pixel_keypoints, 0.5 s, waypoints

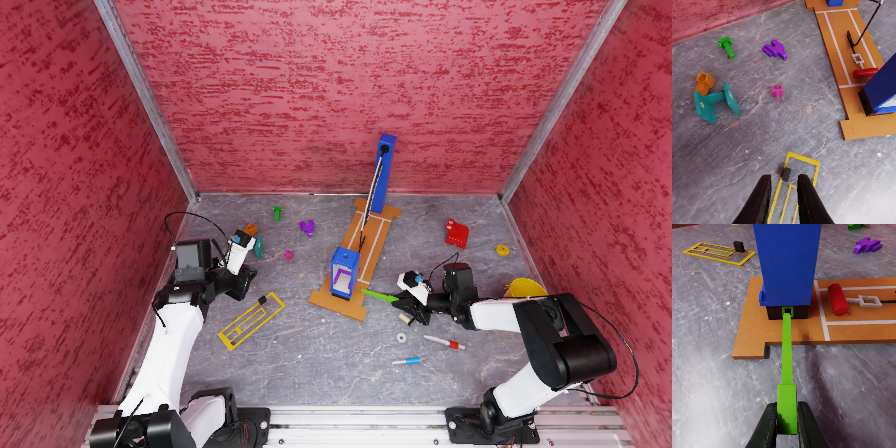R 171 215 914, -82 9 57, 36 -70 62, 13. L -217 118 823, 35 -8 93, 88 37 -30, 18. Camera 893, 1 -64 -77

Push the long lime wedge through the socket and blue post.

R602621515559623518561614509 L381588500421576499407565501
